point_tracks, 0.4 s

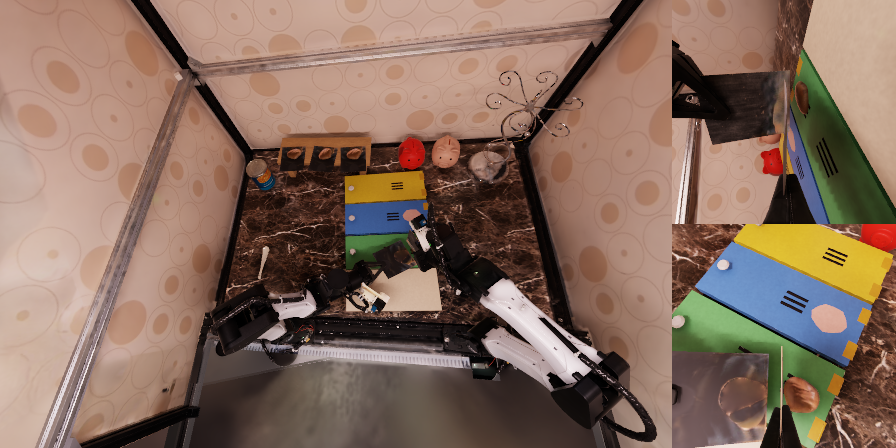R 247 61 804, -20 -22 95, 87 -48 7, 2. L 143 132 850, 87 -37 31, -10 49 86, 2. Camera 962, -14 -38 -92
0: (442.1, 258.4, 0.690)
1: (415.9, 246.3, 0.803)
2: (422.1, 242.7, 0.805)
10: (348.7, 282.5, 0.812)
11: (380.6, 267.1, 0.859)
12: (382.3, 264.6, 0.840)

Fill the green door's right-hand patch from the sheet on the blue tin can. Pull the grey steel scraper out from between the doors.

0: (450.6, 254.3, 0.698)
1: (422.2, 244.1, 0.811)
2: (427.6, 240.4, 0.813)
10: (347.3, 283.9, 0.821)
11: (377.9, 269.6, 0.875)
12: (379.9, 267.2, 0.859)
